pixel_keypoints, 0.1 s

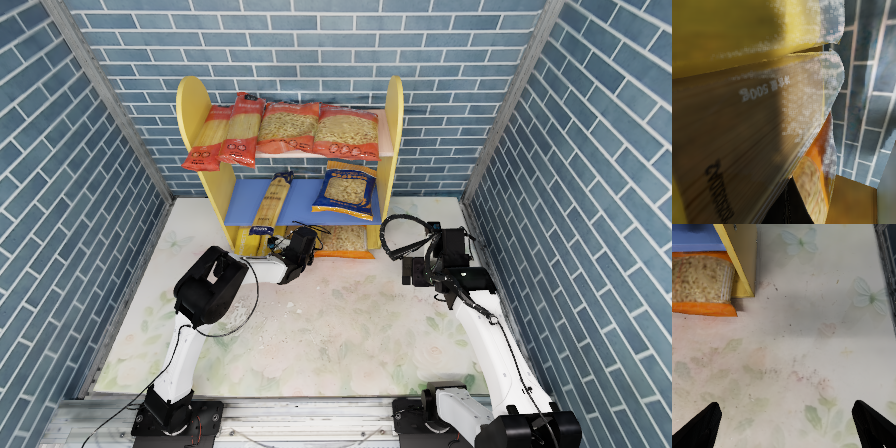R 226 113 795, -1 3 100, 100 -1 1, 92. L -94 52 1051, 9 -33 94, 14 -93 -34, 0. Camera 881, 0 -64 -77

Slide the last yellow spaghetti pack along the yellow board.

R604575500565566500610566500 L460548508465524509464532508
